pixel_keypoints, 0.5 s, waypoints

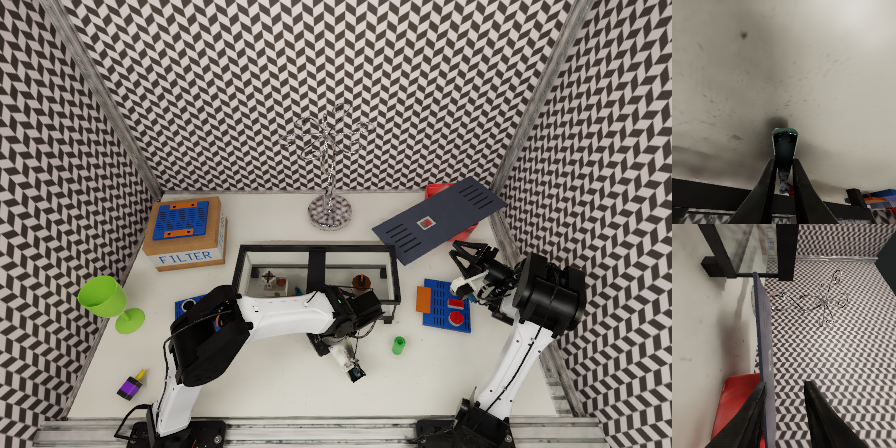R 315 68 929, -77 -50 40, -1 -62 -79, 39. L -19 285 884, -11 43 89, -84 44 -32, 15. Camera 889, -1 -63 -78

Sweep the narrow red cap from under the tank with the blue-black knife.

R662576500616549503622528496 L497665493485686488491677487
